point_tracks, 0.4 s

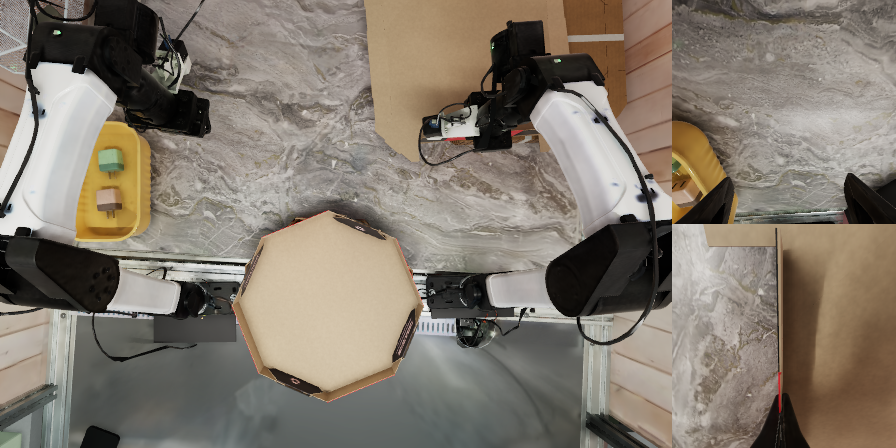R 266 -177 661, -2 1 100, -8 -100 1, 1. L -279 -183 616, 0 3 100, 99 15 -1, 79. Camera 739, 0 -2 -100
0: (501.0, 113.9, 0.541)
1: (470.5, 140.0, 0.661)
2: (469.6, 129.4, 0.661)
10: (147.9, 98.6, 0.496)
11: (211.1, 128.6, 0.616)
12: (158.3, 120.8, 0.616)

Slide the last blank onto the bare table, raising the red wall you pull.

0: (454.3, 129.6, 0.547)
1: (435.1, 153.3, 0.666)
2: (434.5, 143.4, 0.667)
10: (149.9, 86.3, 0.506)
11: (212.3, 116.6, 0.625)
12: (159.2, 112.1, 0.626)
